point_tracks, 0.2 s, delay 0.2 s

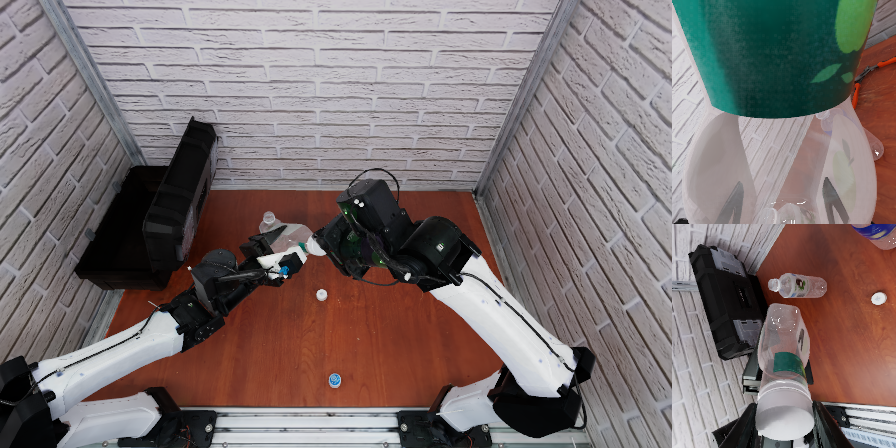R -20 36 630, -55 0 83, 56 74 37, 40. L -101 37 743, 60 -55 58, 45 83 32, 59. Camera 893, 2 -63 -78
0: (366.0, 246.8, 0.530)
1: (315.3, 231.5, 0.619)
2: (334.0, 254.9, 0.641)
10: (247.1, 277.0, 0.674)
11: (297.8, 256.0, 0.756)
12: (279.7, 226.2, 0.731)

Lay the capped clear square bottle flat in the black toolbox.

0: (364.4, 247.0, 0.532)
1: (316.4, 234.9, 0.624)
2: (331.6, 253.0, 0.641)
10: (246.7, 276.9, 0.674)
11: (295.5, 252.7, 0.754)
12: (279.7, 227.8, 0.732)
